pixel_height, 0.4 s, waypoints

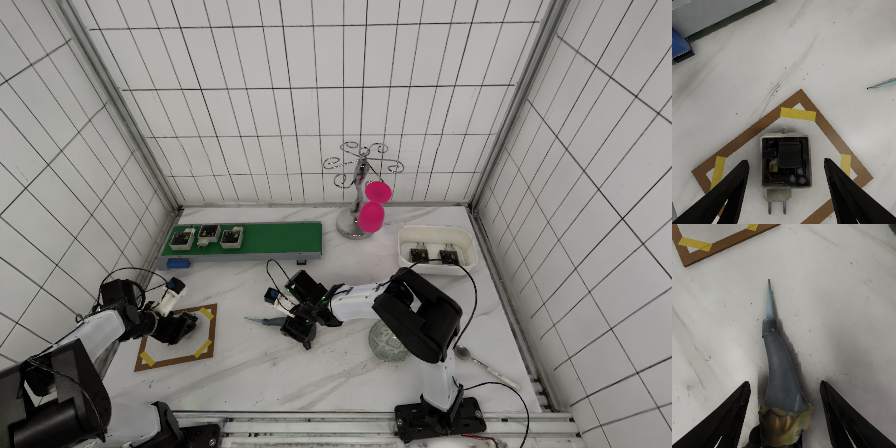R -145 832 392, -56 81 19, 33 1 95, 71. L -445 807 381, 23 86 45, 90 -2 -43, 78. Camera 860, -2 74 67, 100 2 0

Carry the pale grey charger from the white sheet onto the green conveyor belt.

R290319030500501500501 L180320055501500500500
